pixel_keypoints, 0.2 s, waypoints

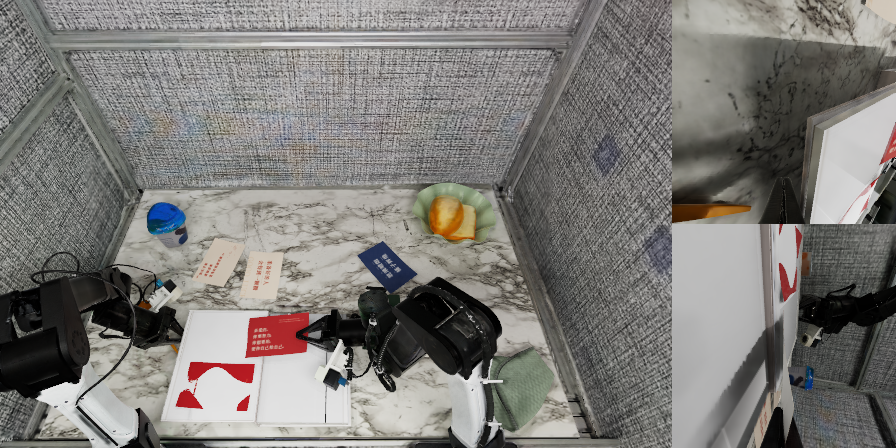R -74 243 861, -98 10 20, -21 -63 -75, 1. L -348 262 899, 63 48 61, 78 -40 -48, 0. Camera 888, 0 -64 -77

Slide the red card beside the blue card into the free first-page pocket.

R516660500464667498462663503 L302644500353669498348673498
